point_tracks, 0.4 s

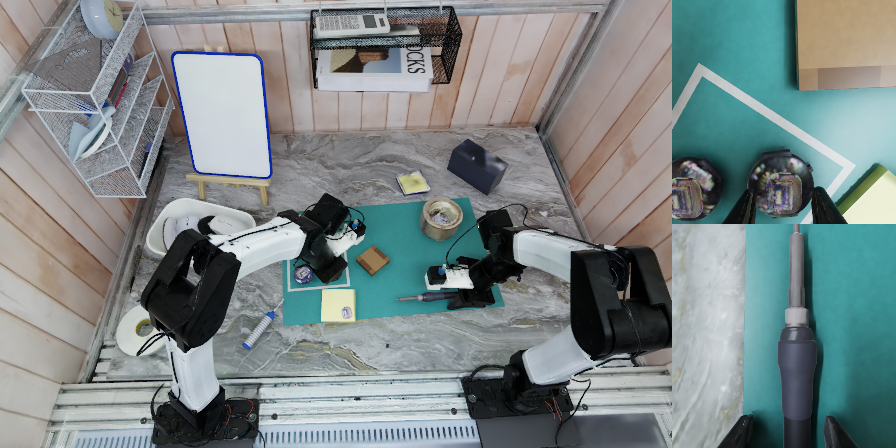R 255 162 911, -45 53 72, -8 -82 56, 42. L -9 104 943, 25 38 89, 62 65 -45, 33. Camera 871, -2 -56 -83
0: (488.1, 272.1, 0.825)
1: (453.1, 309.0, 0.893)
2: (446.5, 283.6, 0.928)
10: (316.9, 252.3, 0.836)
11: (339.1, 277.0, 0.930)
12: (325.0, 261.0, 0.955)

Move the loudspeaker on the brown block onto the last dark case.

0: (498.4, 256.2, 0.779)
1: (460.3, 295.4, 0.850)
2: (454.2, 269.3, 0.884)
10: (314.0, 242.7, 0.800)
11: (337.5, 270.1, 0.894)
12: (322.5, 252.9, 0.919)
